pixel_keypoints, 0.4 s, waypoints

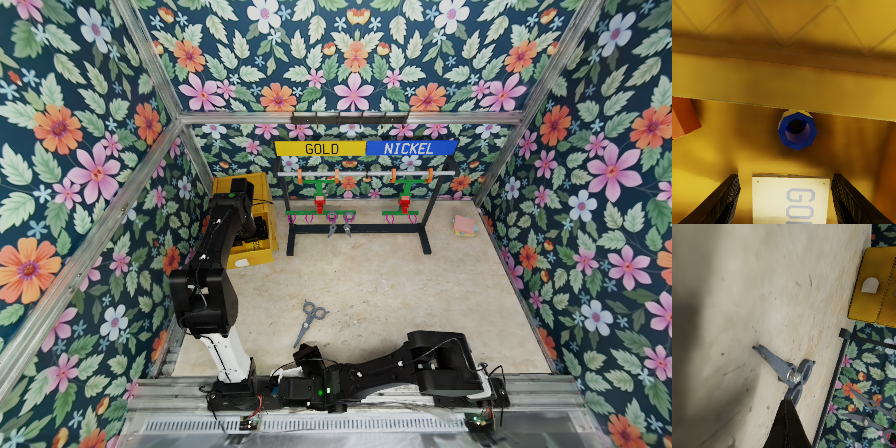R -93 355 789, -36 -22 91, -26 -91 -32, 0. L -271 51 880, -9 41 91, 95 -23 19, 62. Camera 886, 0 -63 -77

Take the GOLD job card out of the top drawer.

R480728500469687500467679500 L408502501426521499406528503
